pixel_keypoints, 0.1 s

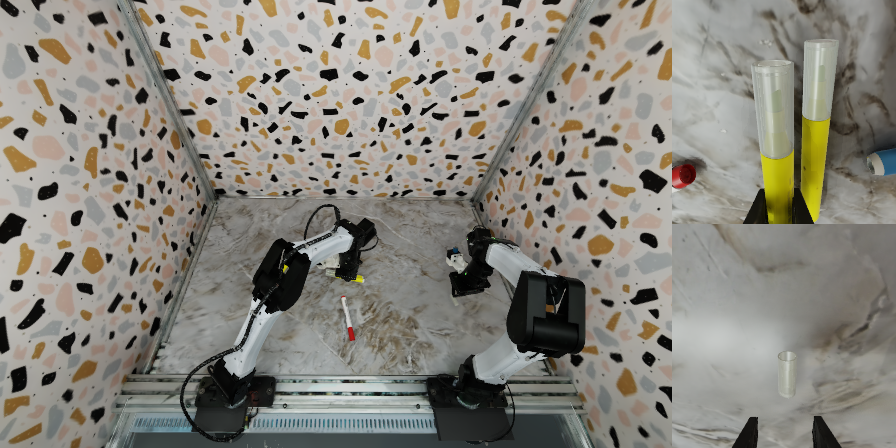R 392 218 885, -2 64 77, 98 -13 14, 33. L 40 179 947, 2 64 77, 22 -75 62, 14. Camera 875, 1 -64 -77

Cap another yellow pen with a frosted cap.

R638574500614604499631600500 L511551501511576496510583505
